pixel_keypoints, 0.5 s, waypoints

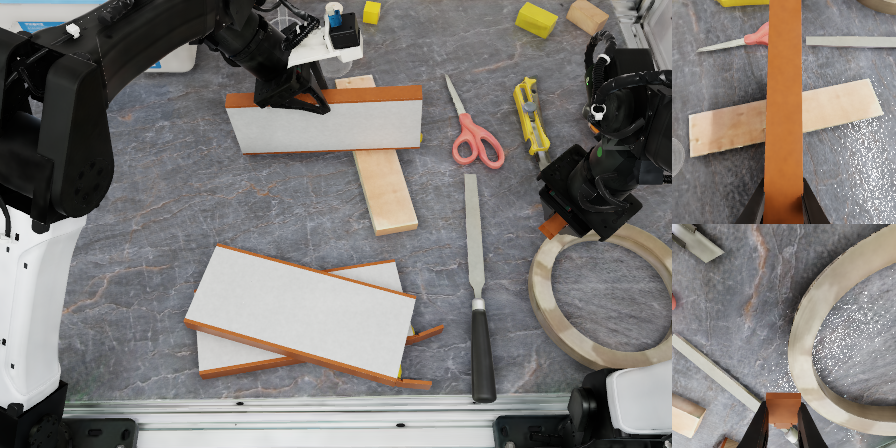R 279 -5 752, -6 39 92, 64 73 -26, 20. L -20 -165 801, 62 39 68, -2 87 -49, 22. Camera 727, 2 -50 -87

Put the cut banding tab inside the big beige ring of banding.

R804530506748557506764569517 L420259525477350531478334518
